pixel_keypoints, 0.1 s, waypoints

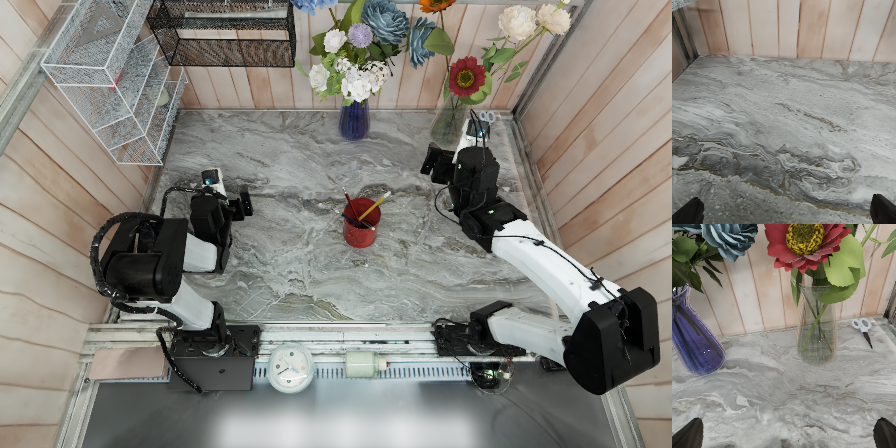R 262 -164 803, 7 -69 72, 99 15 4, 94. L -286 -89 941, -6 -69 72, 100 -8 1, 94. Camera 881, 0 -48 -88

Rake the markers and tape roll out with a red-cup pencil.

L388496487415446488375451488
